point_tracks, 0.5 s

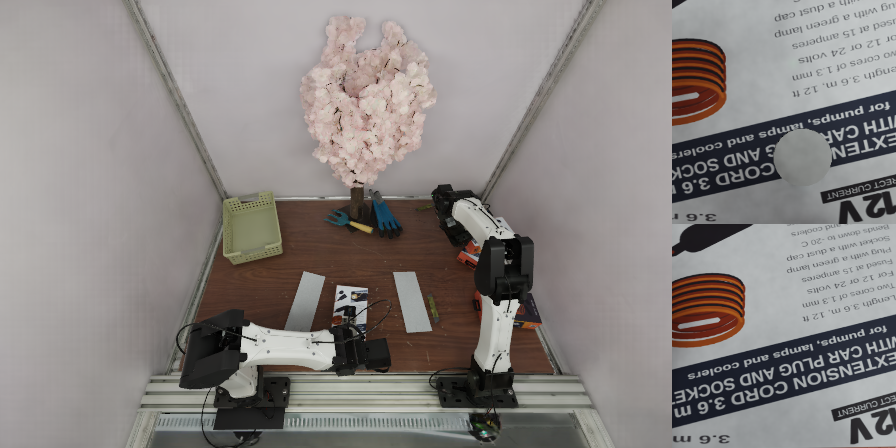R 436 54 944, 55 45 71, 19 76 -63, 39. L 31 352 770, 6 29 96, 99 9 -9, 39. Camera 887, -2 -64 -77
0: (452.8, 224.1, 0.859)
1: (457.2, 233.0, 0.962)
2: (465.2, 246.3, 0.926)
10: (345.9, 355.3, 0.655)
11: (357.3, 349.2, 0.767)
12: (336.8, 346.4, 0.772)

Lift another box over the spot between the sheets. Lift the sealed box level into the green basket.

0: (436.9, 227.2, 0.823)
1: (436.0, 230.8, 0.939)
2: (444.2, 244.7, 0.914)
10: (328.5, 326.9, 0.647)
11: (341.0, 323.7, 0.761)
12: (321.0, 322.2, 0.764)
